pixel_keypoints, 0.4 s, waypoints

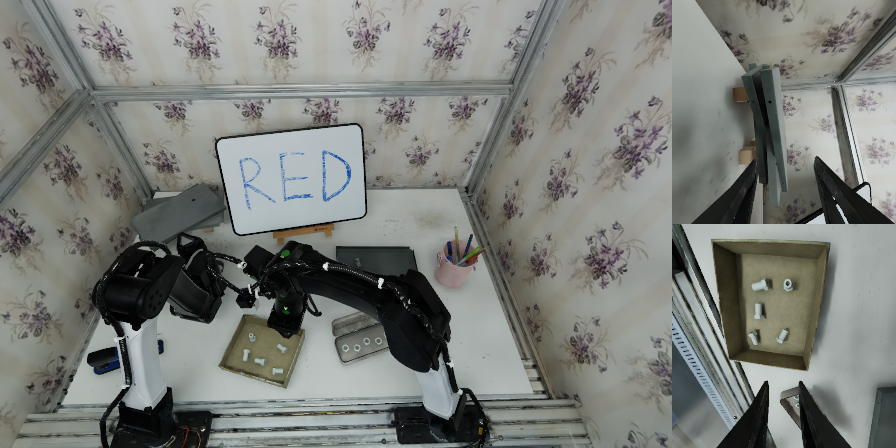R -111 238 784, -14 71 69, 19 -66 72, 26. L -419 52 945, -64 -57 51, 5 -70 -72, 51. Camera 863, 0 -65 -76

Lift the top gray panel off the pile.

R435637484439702469442678468 L368568504344517504351538500
